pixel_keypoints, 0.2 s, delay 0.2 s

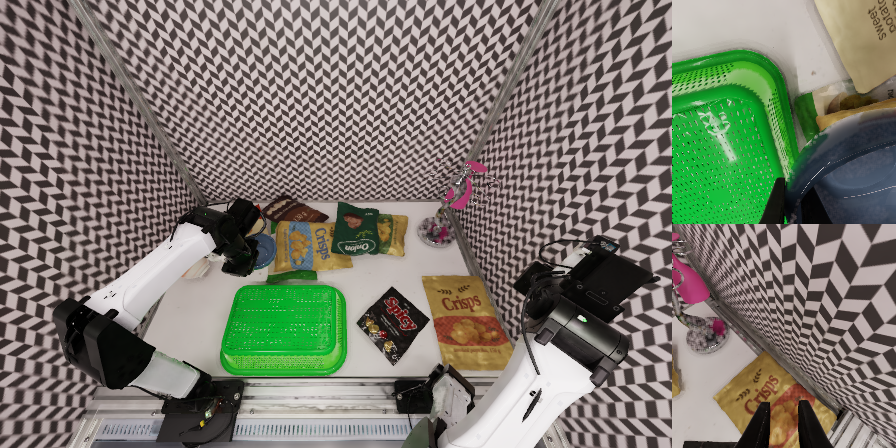R 432 115 479, 59 -7 81, 70 55 -46, 18. L -250 127 687, 0 53 85, 18 -84 52, 10. Camera 793, -1 -64 -77

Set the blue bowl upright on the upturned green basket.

R721613500698574503723595497 L428569448446587450441596461
